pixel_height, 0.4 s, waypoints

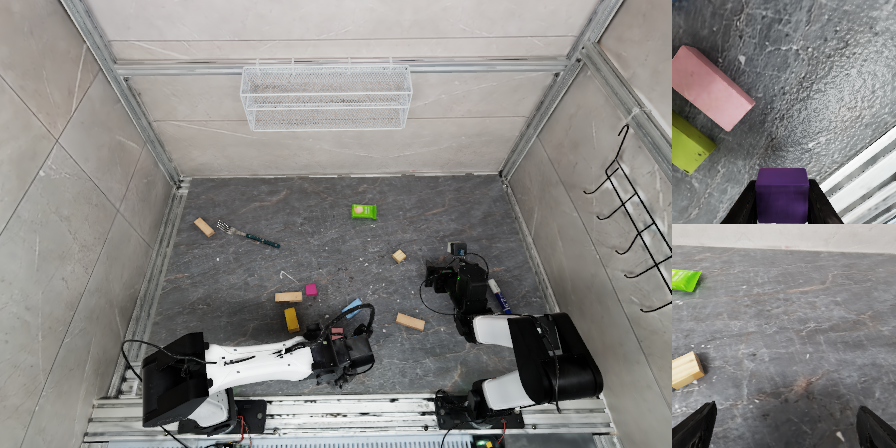R 311 901 462, -5 46 89, 100 -2 6, 93. L 1 909 180, 10 99 12, 70 2 -71, 29. Camera 964, 0 83 55, 100 0 0

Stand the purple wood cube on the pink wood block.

R445263064 L337338063499569500479
